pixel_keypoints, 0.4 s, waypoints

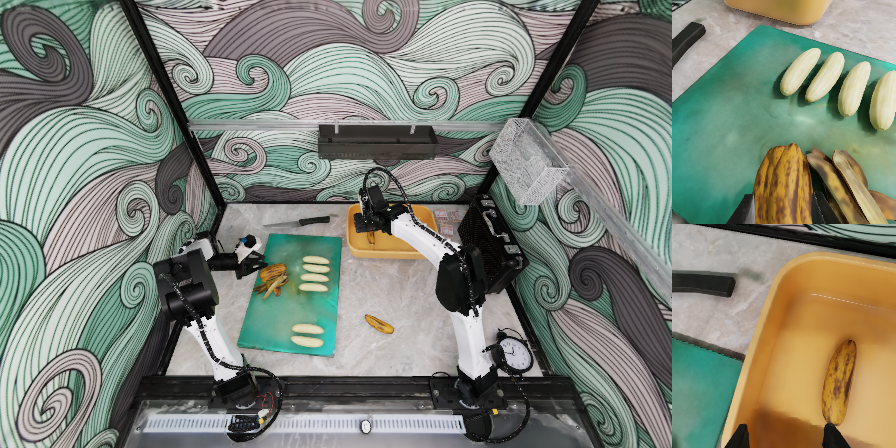R 95 -5 987, -21 5 98, 97 -15 21, 39. L -253 129 942, 79 7 61, 39 69 -60, 30. Camera 892, 0 -65 -76

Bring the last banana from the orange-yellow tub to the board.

R539486552526491555545491542 L391557501429566498426547505
